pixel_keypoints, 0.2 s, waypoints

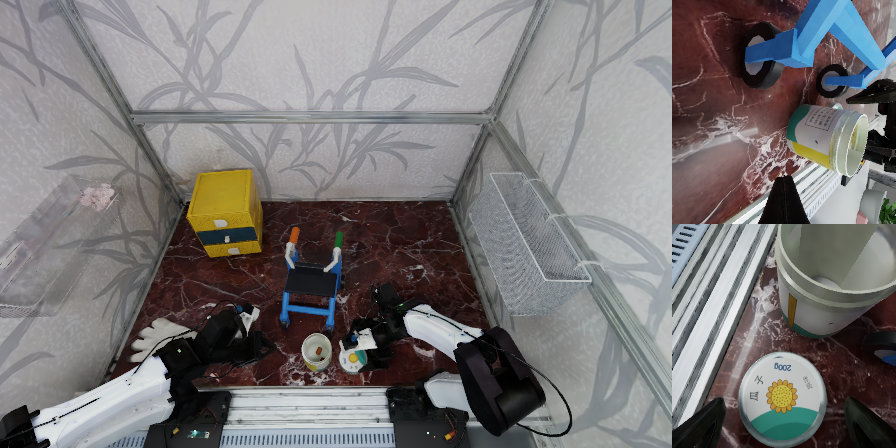R 58 358 819, -62 64 46, -31 -74 60, 90. L -173 334 791, 67 26 70, 72 -47 -51, 0. Camera 903, 1 -63 -77

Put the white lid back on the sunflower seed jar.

R549665505527727501513664509 L396689500438683501434686501
